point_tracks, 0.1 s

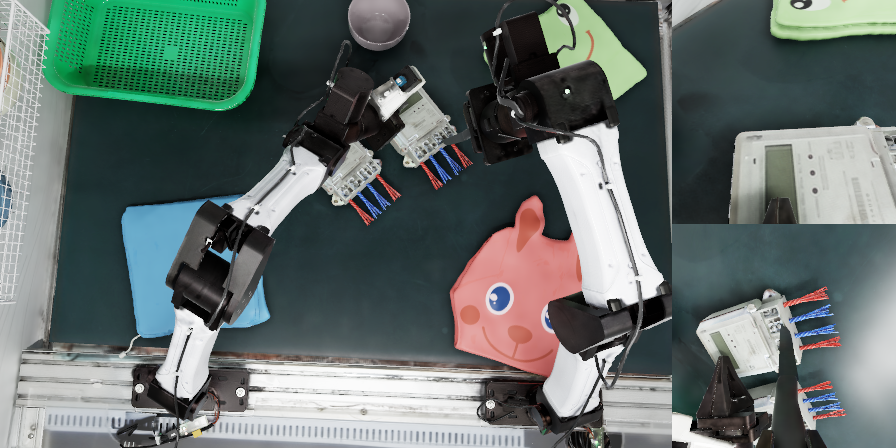R 209 -139 759, -9 -4 100, 28 96 6, 18. L 115 -210 913, 69 -37 62, 54 83 -10, 0. Camera 940, 0 -13 -99
0: (511.7, 117.2, 0.639)
1: (473.5, 118.4, 0.758)
2: (480.2, 143.1, 0.760)
10: (355.9, 122.9, 0.838)
11: (403.5, 110.8, 0.912)
12: (397.3, 101.8, 0.914)

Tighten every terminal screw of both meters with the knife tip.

0: (524.3, 123.8, 0.608)
1: (482.7, 124.9, 0.725)
2: (486.0, 138.6, 0.728)
10: (355.0, 125.7, 0.844)
11: (401.6, 115.3, 0.921)
12: (395.5, 106.3, 0.923)
